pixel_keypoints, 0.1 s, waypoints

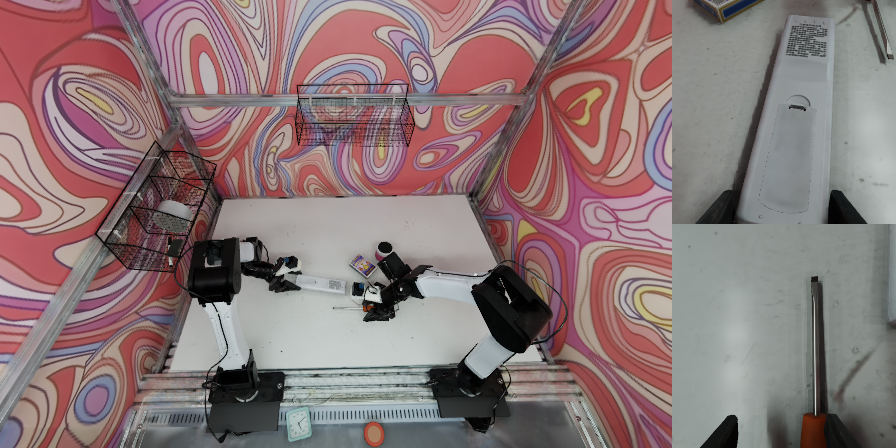R 97 276 877, -60 59 54, 2 -66 75, 47. L -136 198 969, 82 35 45, 1 78 -63, 52. Camera 891, -1 -64 -77

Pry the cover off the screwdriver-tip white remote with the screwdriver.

R556596491527629504527604490 L430571500461592513461580488
